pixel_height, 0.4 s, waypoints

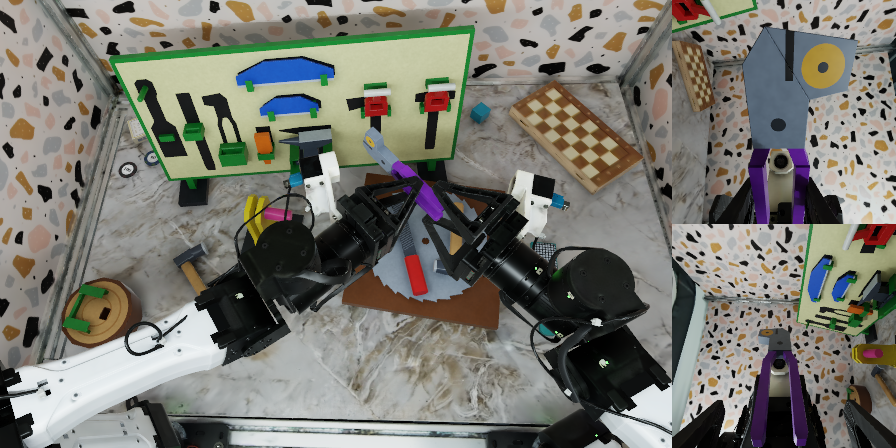R 91 518 271, -71 -6 70, -3 100 5, 88. L 57 513 289, 77 -1 64, 5 -100 -7, 33. Camera 860, -5 90 44, 100 6 0

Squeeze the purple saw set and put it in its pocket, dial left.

R441206347502501502500 L401184350500493500467
